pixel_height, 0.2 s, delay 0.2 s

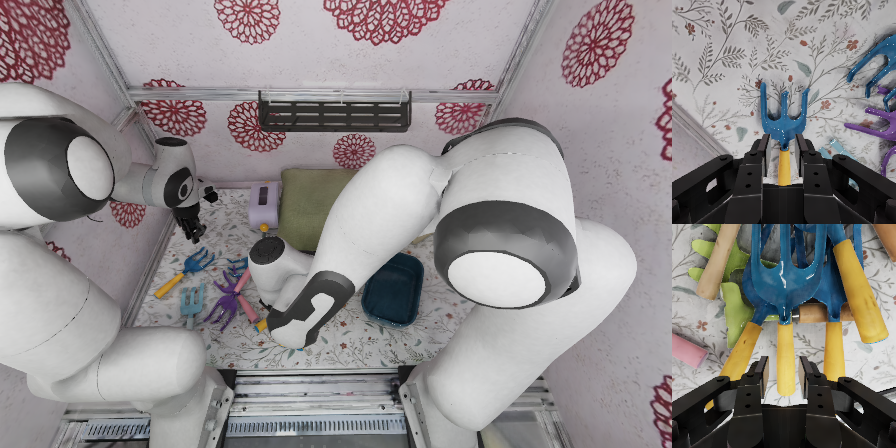R -125 784 304, 0 100 -1, 95 0 -32, 28. L -447 739 545, -16 97 -15, 82 5 -56, 23. Camera 868, 1 78 63, 100 -1 0

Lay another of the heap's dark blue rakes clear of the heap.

R288316086500500500499 L192236129500500500499
